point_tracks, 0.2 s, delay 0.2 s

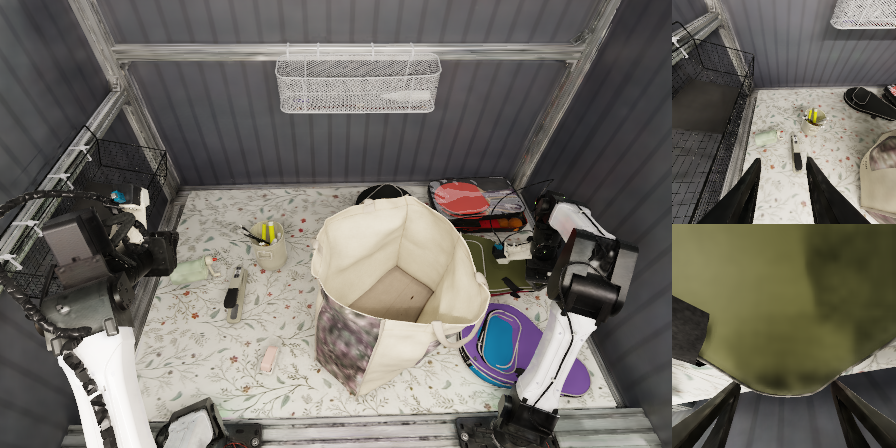R 542 130 966, 25 68 69, 33 -73 60, 94. L -314 25 640, -2 -32 95, 100 -2 1, 45. Camera 865, 0 -64 -77
0: (544.3, 244.0, 0.883)
1: (537.5, 290.2, 0.932)
2: (537.3, 255.8, 1.000)
10: (123.8, 267.5, 0.527)
11: (178.4, 237.6, 0.641)
12: (141.9, 238.3, 0.640)

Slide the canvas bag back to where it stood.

0: (555.8, 226.8, 0.817)
1: (542.0, 275.2, 0.876)
2: (544.3, 238.8, 0.938)
10: (123.8, 267.5, 0.527)
11: (178.6, 237.6, 0.641)
12: (141.8, 238.3, 0.640)
